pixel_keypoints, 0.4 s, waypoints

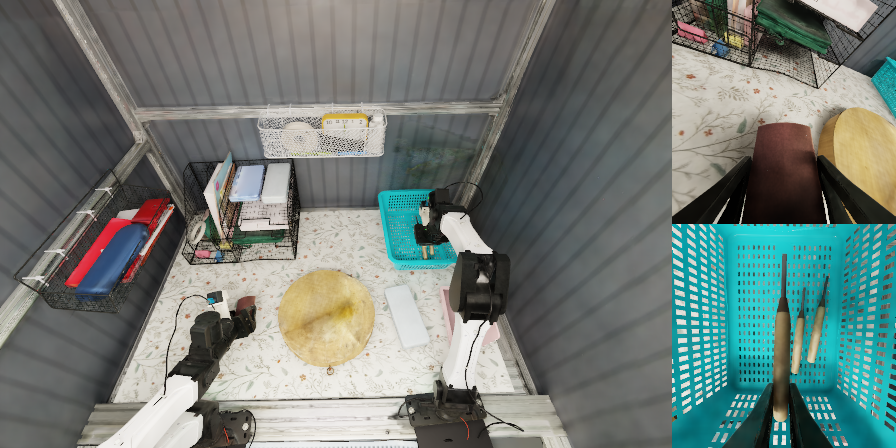R 308 59 988, 1 34 94, 100 -4 1, 14. L -284 266 858, 12 -30 95, 93 -29 -21, 66. Camera 899, -3 -65 -76

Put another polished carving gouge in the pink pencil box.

R603501415585519425591518427 L388670500418626502397634498
